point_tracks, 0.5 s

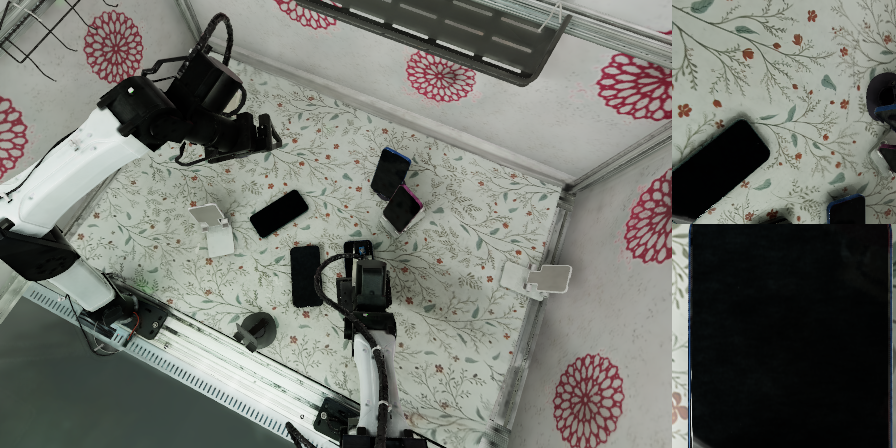R 60 139 823, -2 -16 99, 100 -7 0, 71. L -158 -153 684, 39 2 92, 92 -11 -39, 92. Camera 853, 0 -30 -95
0: (366.5, 301.7, 0.705)
1: (342.2, 283.7, 0.823)
2: (380.4, 280.9, 0.823)
10: (212.5, 130.8, 0.574)
11: (280.4, 141.3, 0.663)
12: (233.5, 152.2, 0.706)

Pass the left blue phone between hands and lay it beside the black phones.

0: (366.2, 306.5, 0.710)
1: (344.5, 290.8, 0.828)
2: (375.8, 288.0, 0.830)
10: (212.6, 130.8, 0.574)
11: (280.5, 141.3, 0.663)
12: (233.5, 152.3, 0.706)
